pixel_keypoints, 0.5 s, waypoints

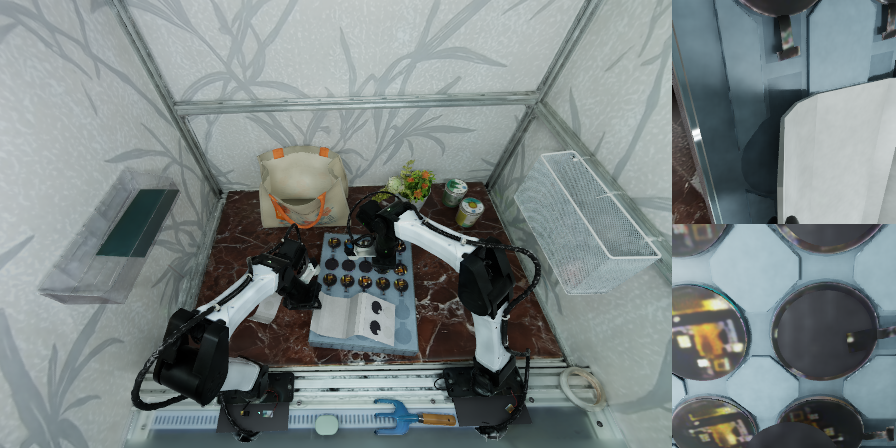R 141 129 879, 1 62 79, 12 -78 61, 34. L -54 237 816, 51 58 63, 84 -20 -50, 1. Camera 881, -3 -60 -80

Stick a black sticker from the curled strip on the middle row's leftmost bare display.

R552530526548570528548552520 L456594501484622503480622498
